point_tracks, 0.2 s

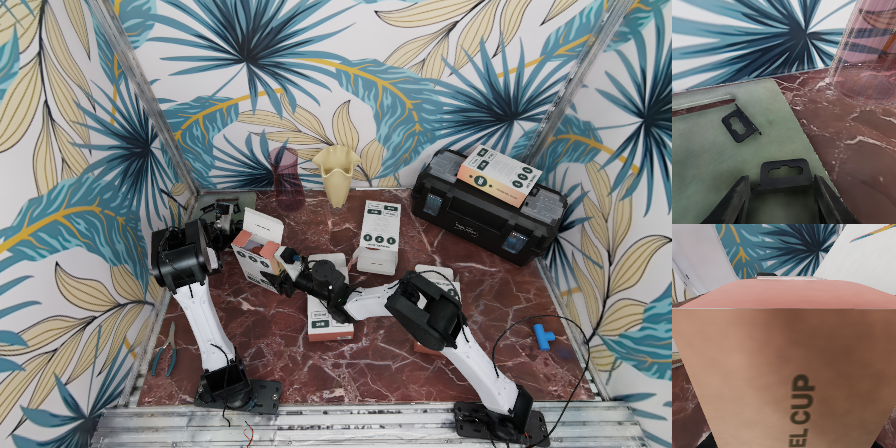R -177 113 892, -89 -33 31, 45 -70 55, 56. L -325 3 1085, 27 -48 84, 96 22 -18, 45. Camera 883, 0 -61 -79
0: (309.2, 282.6, 0.855)
1: (262.9, 276.5, 0.871)
2: (278.6, 254.9, 0.913)
10: (217.0, 244.2, 0.984)
11: (246.6, 227.1, 1.079)
12: (228.9, 222.8, 1.091)

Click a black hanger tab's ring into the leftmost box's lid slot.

0: (309.2, 282.6, 0.855)
1: (263.1, 276.2, 0.872)
2: (278.4, 255.2, 0.913)
10: (213.5, 239.5, 0.961)
11: (243.5, 222.1, 1.057)
12: (225.3, 217.5, 1.066)
